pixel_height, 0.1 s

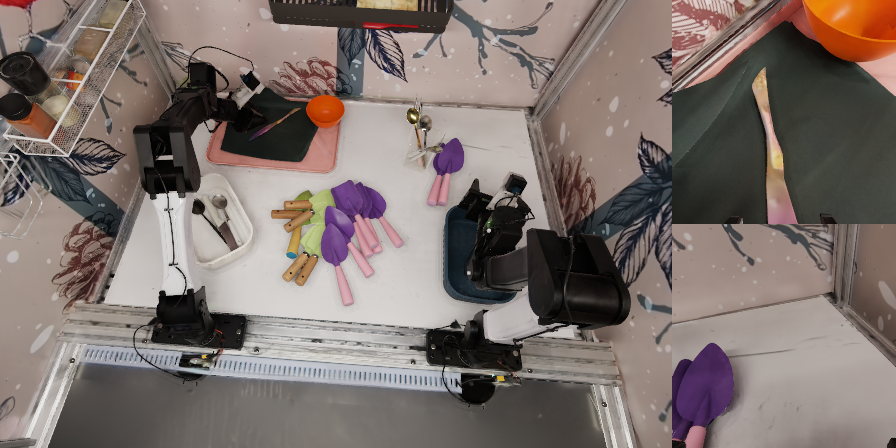R 386 720 460, 32 18 93, 94 7 -33, 88. L -211 781 748, 68 61 40, 53 -3 -85, 32. Camera 843, 1 89 45, 100 -1 0

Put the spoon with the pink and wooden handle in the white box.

R494190124 L272113049497486505501
